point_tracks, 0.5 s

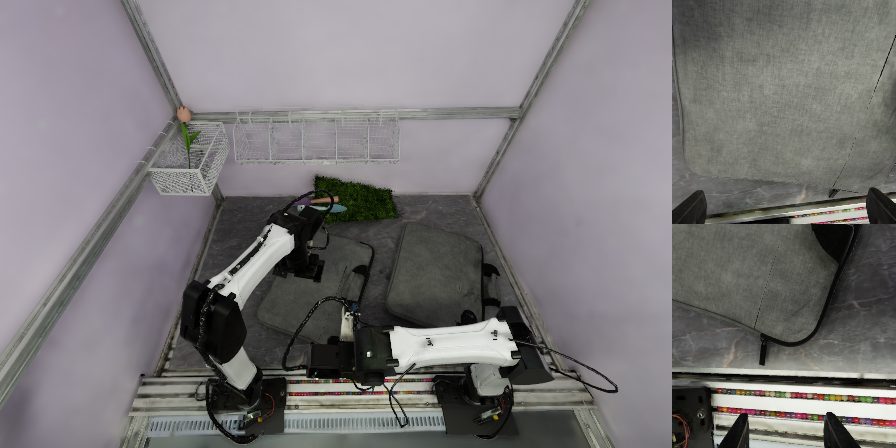R 13 311 677, -19 28 94, 98 15 16, 40. L -101 156 798, 0 62 79, 98 14 -11, 88. Camera 875, 0 -64 -77
0: (353.5, 358.6, 0.564)
1: (329.3, 348.6, 0.672)
2: (352.9, 350.6, 0.682)
10: (296.8, 255.6, 0.704)
11: (319.5, 280.3, 0.793)
12: (283.5, 274.4, 0.804)

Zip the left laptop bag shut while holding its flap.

0: (353.2, 358.4, 0.563)
1: (328.8, 348.3, 0.671)
2: (352.6, 350.4, 0.680)
10: (296.8, 255.6, 0.704)
11: (319.5, 280.3, 0.793)
12: (283.5, 274.3, 0.804)
